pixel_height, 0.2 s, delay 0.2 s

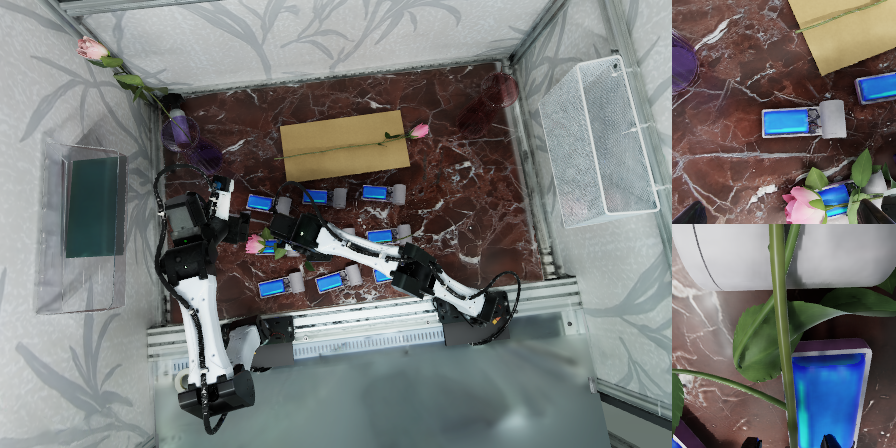R -34 1056 109, 13 99 -1, 1 1 100, 32. L -252 880 171, 13 83 54, 98 -1 -22, 78. Camera 1103, 0 99 16, 100 0 0

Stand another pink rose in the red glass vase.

R325246043500500499481 L232212223500500500501
